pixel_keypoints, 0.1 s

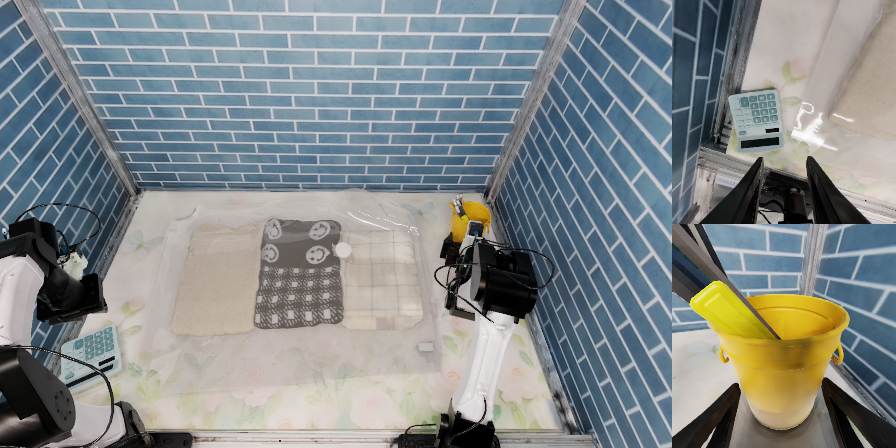R 369 44 1068, 26 -61 75, 97 17 -19, 83. L -505 180 780, -7 53 85, 93 -27 24, 43. Camera 885, 1 -65 -76

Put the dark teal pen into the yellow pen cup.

R630570502609519502650530501 L225597500275622501238639499
